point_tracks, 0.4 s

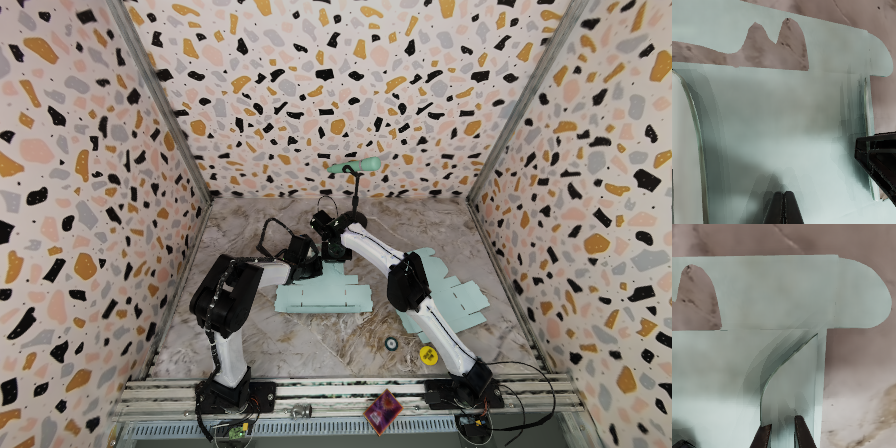R 2 131 994, -1 49 87, 100 0 1, 13. L -64 160 983, 39 15 91, 90 -25 -35, 0. Camera 868, 2 -65 -76
0: (336.7, 246.4, 0.889)
1: (332.0, 260.2, 0.994)
2: (341.0, 260.1, 0.994)
10: (301.2, 268.3, 0.874)
11: (320.6, 267.9, 0.979)
12: (315.7, 269.0, 0.986)

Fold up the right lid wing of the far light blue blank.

0: (340.2, 247.1, 0.890)
1: (340.6, 260.9, 0.995)
2: (346.1, 260.6, 0.993)
10: (300.5, 269.9, 0.878)
11: (319.9, 270.3, 0.983)
12: (315.0, 271.4, 0.990)
